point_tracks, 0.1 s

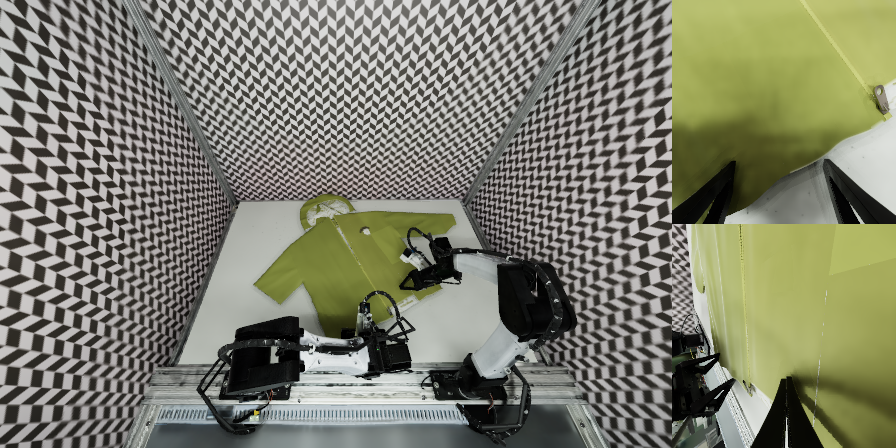R 243 226 802, -67 49 55, 68 12 72, 0. L 81 347 714, 1 6 100, 100 1 -1, 85. Camera 797, -1 -63 -78
0: (433.5, 274.2, 0.736)
1: (401.9, 286.6, 0.795)
2: (404.4, 286.1, 0.809)
10: (365.8, 350.8, 0.594)
11: (377.3, 331.9, 0.714)
12: (344.6, 331.4, 0.714)

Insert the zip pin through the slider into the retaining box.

0: (437.9, 280.1, 0.732)
1: (406.6, 293.6, 0.789)
2: (409.1, 293.0, 0.804)
10: (365.6, 349.6, 0.597)
11: (377.4, 329.7, 0.716)
12: (344.9, 330.1, 0.717)
